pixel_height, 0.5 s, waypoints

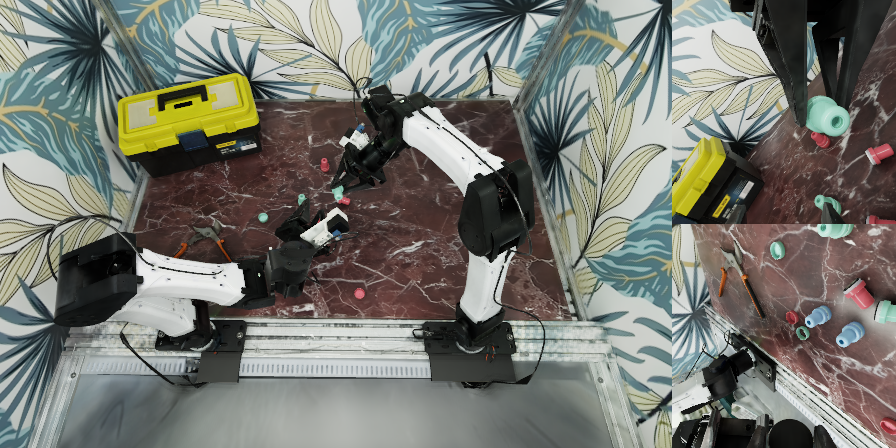R -5 686 449, -69 69 -24, 70 71 2, 24. L -64 685 390, 21 13 97, 65 72 -24, 38. Camera 879, -2 89 46, 100 2 0

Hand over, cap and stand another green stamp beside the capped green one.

R324186194488504507476 L314210204519497505501
